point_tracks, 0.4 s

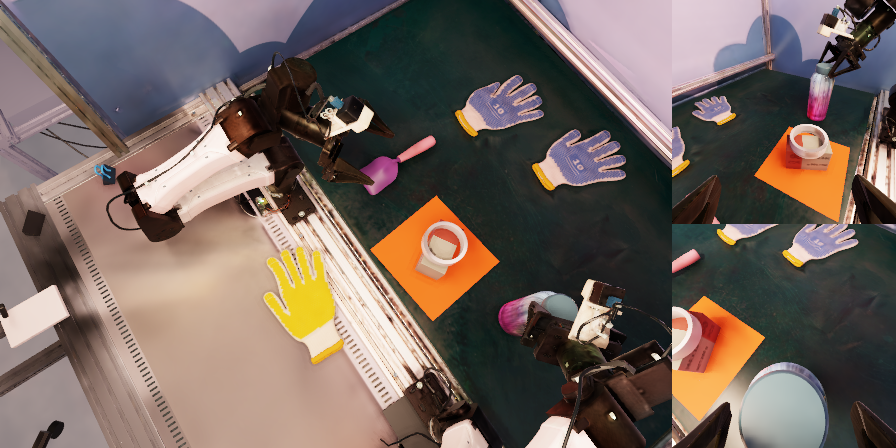R 373 153 700, 18 -43 89, 96 26 -7, 89. L 71 -120 737, 91 42 6, -39 88 -27, 98. Camera 898, 0 -29 -96
0: (585.3, 369.1, 0.594)
1: (527.7, 307.3, 0.704)
2: (593.6, 325.3, 0.696)
10: (314.4, 125.9, 0.731)
11: (364.0, 184.5, 0.721)
12: (388.7, 128.1, 0.754)

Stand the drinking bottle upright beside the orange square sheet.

0: (598.2, 395.2, 0.549)
1: (534.3, 324.2, 0.659)
2: (605.5, 343.6, 0.651)
10: (314.4, 125.9, 0.730)
11: (363.9, 184.6, 0.721)
12: (388.7, 128.0, 0.754)
